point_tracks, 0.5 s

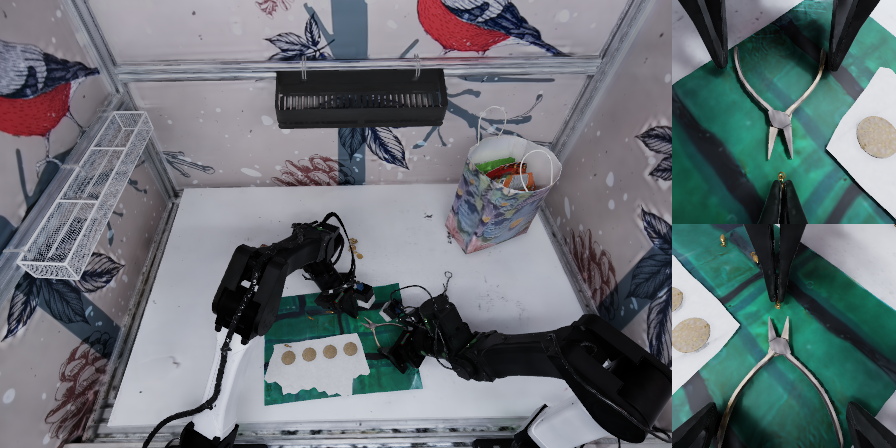R 134 263 906, -58 12 81, 59 -63 51, 92. L 42 218 948, 54 77 33, -57 62 -53, 4. Camera 886, -1 -64 -77
0: (433.2, 343.0, 0.809)
1: (380.6, 355.6, 0.877)
2: (405.0, 318.5, 0.935)
10: (326.2, 277.1, 0.909)
11: (350.4, 316.6, 0.942)
12: (355.8, 309.2, 0.955)

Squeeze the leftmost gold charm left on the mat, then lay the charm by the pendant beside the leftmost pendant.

0: (433.3, 343.1, 0.809)
1: (380.6, 355.9, 0.877)
2: (405.1, 318.5, 0.935)
10: (326.5, 276.5, 0.907)
11: (351.9, 315.4, 0.939)
12: (356.5, 309.1, 0.950)
